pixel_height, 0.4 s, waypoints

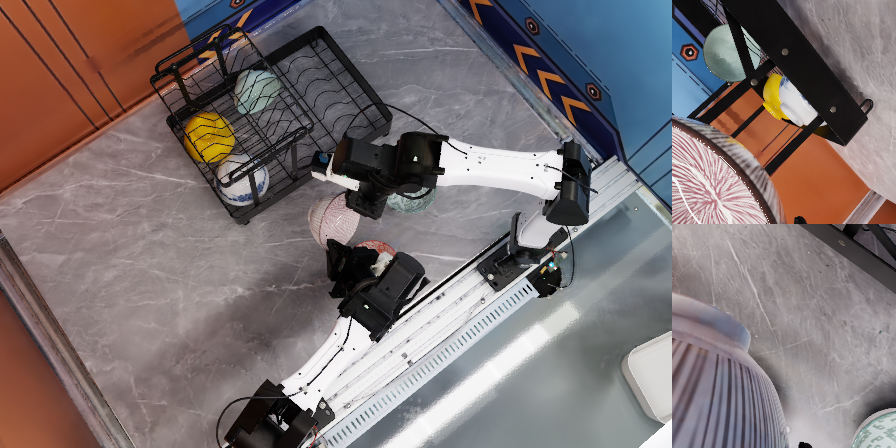R 28 1216 407, -37 93 4, 33 9 94, 15. L -12 1250 326, -47 45 76, -35 69 -63, 6. Camera 1426, 0 96 28, 100 0 0

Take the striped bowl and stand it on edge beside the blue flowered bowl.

R353201198498498499497 L332246176499499500494
